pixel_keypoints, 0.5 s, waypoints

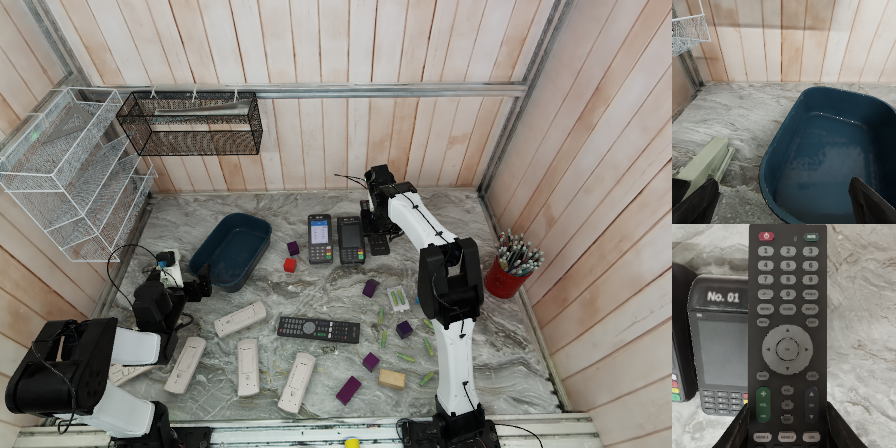R 111 18 1013, -6 32 95, 99 -7 9, 50. L -378 111 931, 1 -61 79, 100 -2 -3, 93. Camera 891, -1 -64 -77

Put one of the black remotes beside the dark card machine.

R548502537532520536553519531 L337619500
